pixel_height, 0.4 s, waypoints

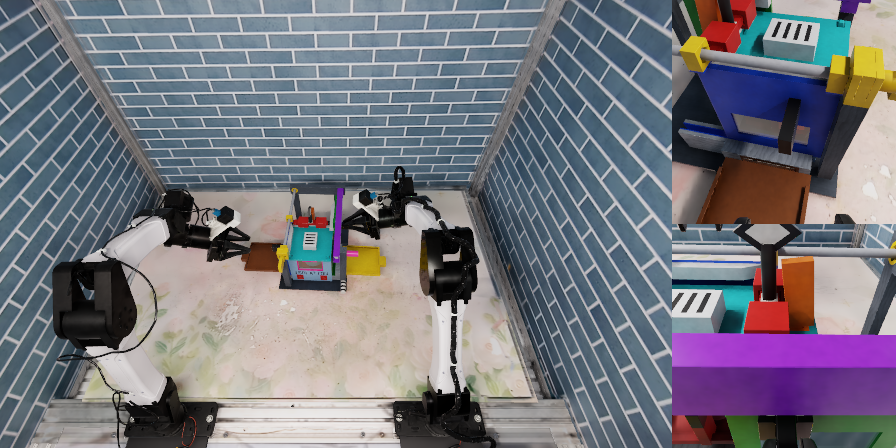R 24 737 595, -96 27 6, 5 -3 100, 12. L -255 706 503, 86 48 15, 17 -1 -99, 40. Camera 875, -1 78 63, 100 2 0

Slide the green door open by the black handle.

R350222126497501501501 L245244170500500500501
